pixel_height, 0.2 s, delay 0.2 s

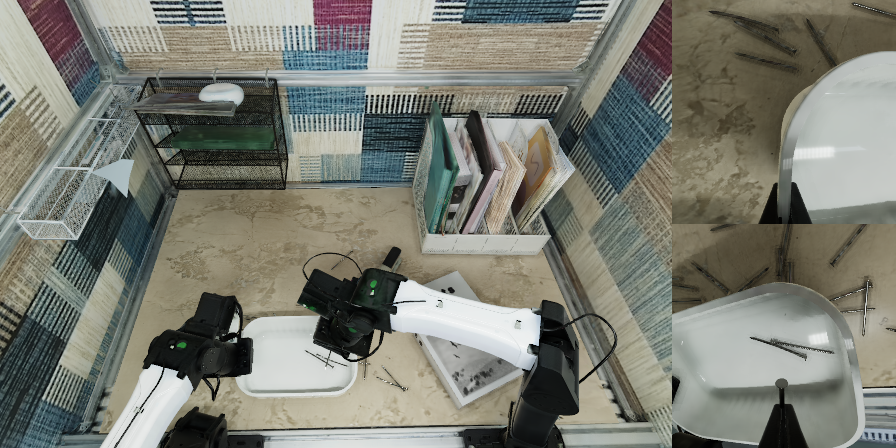R -4 731 276, -24 97 7, 93 26 -28, 2. L -195 785 265, 14 95 28, 99 -15 2, 4. Camera 886, 0 78 62, 100 0 0

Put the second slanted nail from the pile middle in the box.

R325356087502505502498 L242360100500500500496
